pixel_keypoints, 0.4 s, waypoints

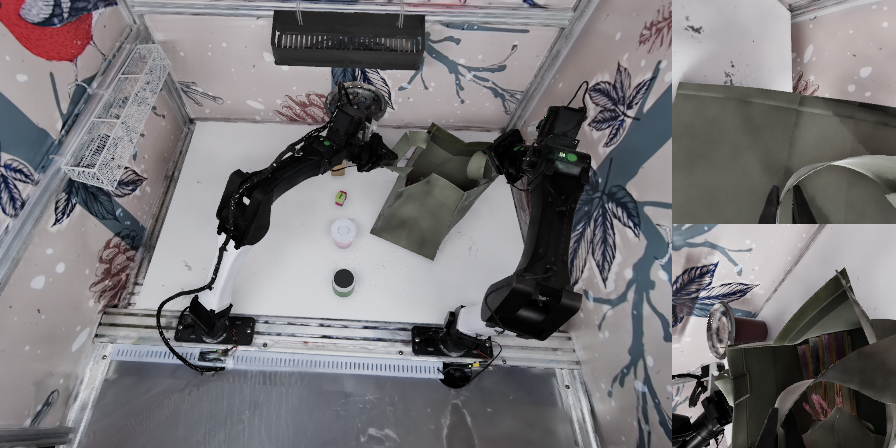R 352 -165 808, -21 -31 93, 58 72 38, 6. L 156 -183 969, 87 6 49, 48 -36 -80, 10. Camera 944, 0 -49 -87

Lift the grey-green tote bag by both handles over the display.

R701413489654374455654385460 L520369439562373437559380430
